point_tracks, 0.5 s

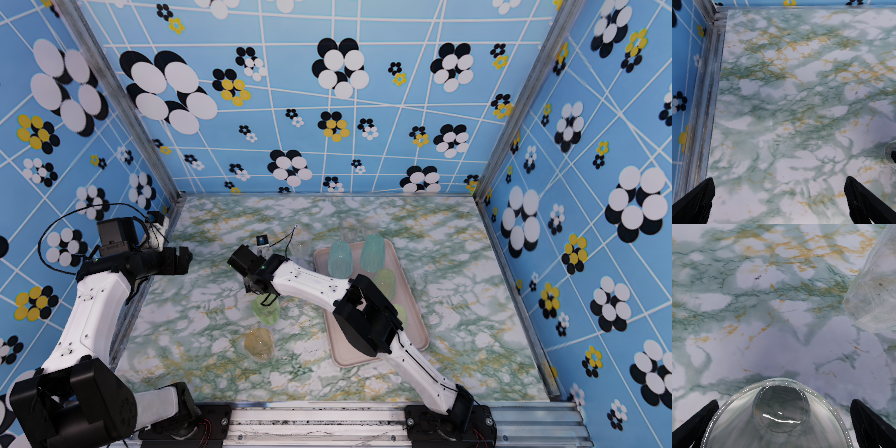R -191 151 936, -12 8 99, 97 -18 14, 91. L -425 85 818, 0 -1 100, 100 0 0, 91. Camera 876, -1 -63 -77
0: (267.6, 278.7, 0.818)
1: (252.4, 278.9, 0.929)
2: (289.9, 271.4, 0.944)
10: (143.0, 263.4, 0.698)
11: (192.9, 257.1, 0.818)
12: (149.8, 257.0, 0.818)

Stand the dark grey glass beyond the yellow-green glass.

0: (265.9, 275.3, 0.792)
1: (250.3, 276.0, 0.903)
2: (289.1, 268.2, 0.918)
